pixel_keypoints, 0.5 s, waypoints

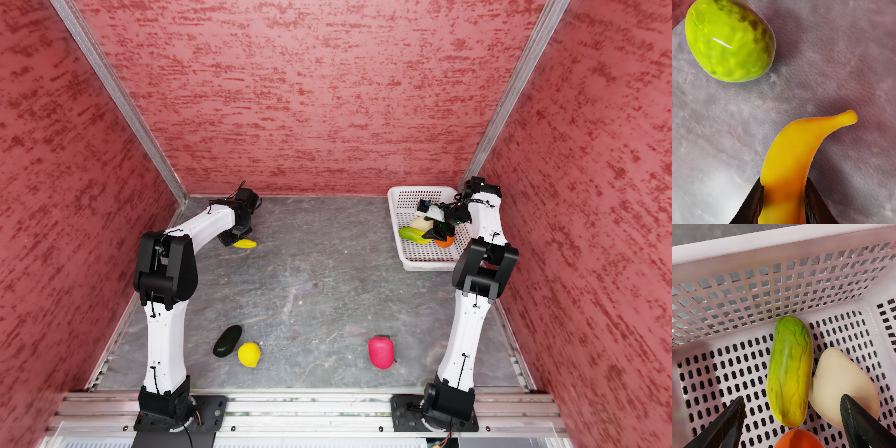R 313 11 909, -50 31 81, 25 -84 47, 66. L -371 46 922, -50 30 81, 66 -47 58, 23. Camera 800, 1 -63 -77

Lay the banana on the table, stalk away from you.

R620488499589519502591491497 L411546390426542416416543440
